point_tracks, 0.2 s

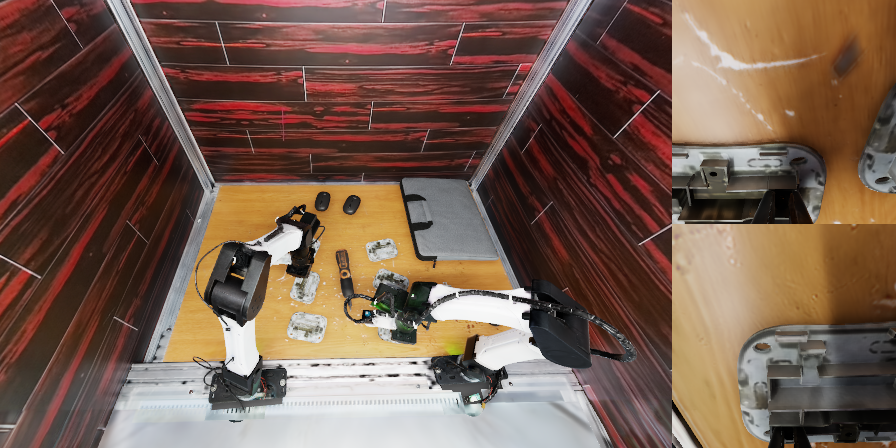R 184 317 808, -3 60 80, 18 -79 59, 7. L -109 164 916, -1 60 80, 26 -77 58, 6. Camera 862, 1 -60 -80
0: (407.7, 318.3, 0.711)
1: (397.9, 335.9, 0.800)
2: (398.3, 326.7, 0.816)
10: (300.1, 254.6, 0.820)
11: (304.7, 269.5, 0.924)
12: (302.2, 276.4, 0.908)

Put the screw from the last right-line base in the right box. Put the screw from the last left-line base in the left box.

0: (407.5, 318.2, 0.711)
1: (397.8, 335.3, 0.801)
2: (398.2, 327.1, 0.815)
10: (300.1, 254.6, 0.820)
11: (304.6, 269.9, 0.923)
12: (302.3, 276.0, 0.909)
